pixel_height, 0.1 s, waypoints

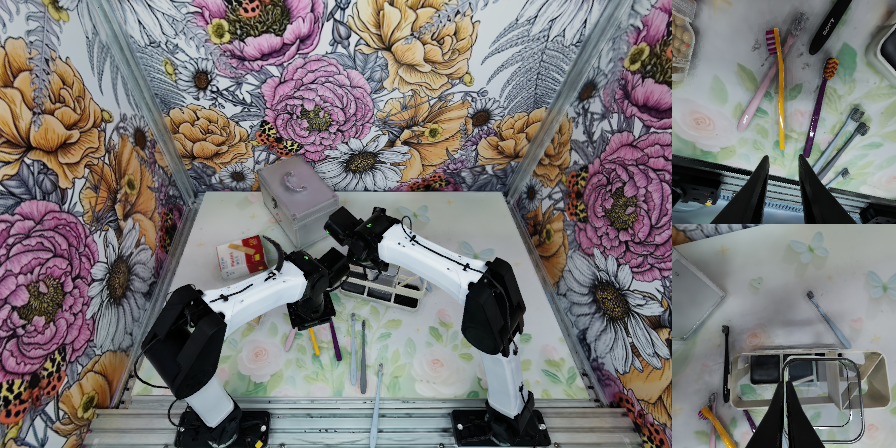R 93 727 505, 20 85 48, 95 -4 -31, 5. L -60 793 356, -1 100 4, 95 0 31, 30. Camera 883, 0 76 65, 100 0 0

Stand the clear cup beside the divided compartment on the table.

R376245212503499503495 L313325089496498500501
